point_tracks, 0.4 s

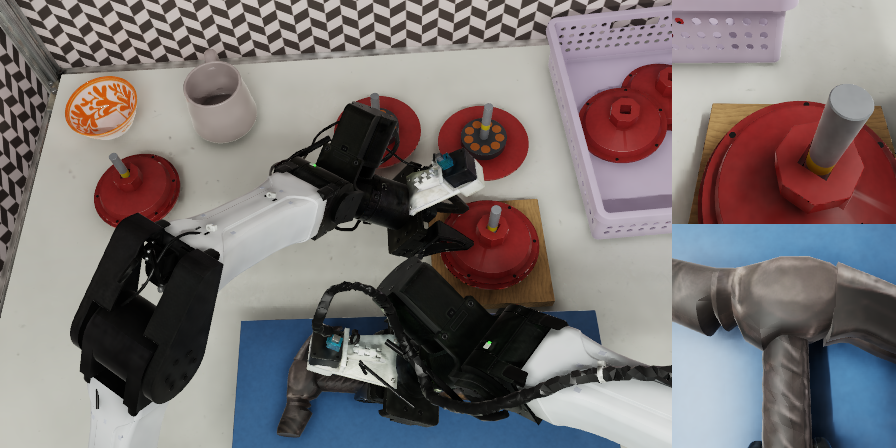R 34 179 756, -52 36 77, 9 -87 48, 19. L 156 2 856, 88 25 40, 0 85 -53, 51. Camera 847, -10 -46 -88
0: (434.7, 362.9, 0.663)
1: (365.2, 402.7, 0.747)
2: (367.7, 368.1, 0.765)
10: (378.0, 200.5, 0.809)
11: (462.8, 249.5, 0.838)
12: (457.1, 202.0, 0.875)

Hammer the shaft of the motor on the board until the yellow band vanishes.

0: (436.9, 336.3, 0.603)
1: (346.4, 354.1, 0.688)
2: (348.2, 334.4, 0.694)
10: (367.2, 196.2, 0.810)
11: (455.2, 244.1, 0.833)
12: (448.6, 198.3, 0.874)
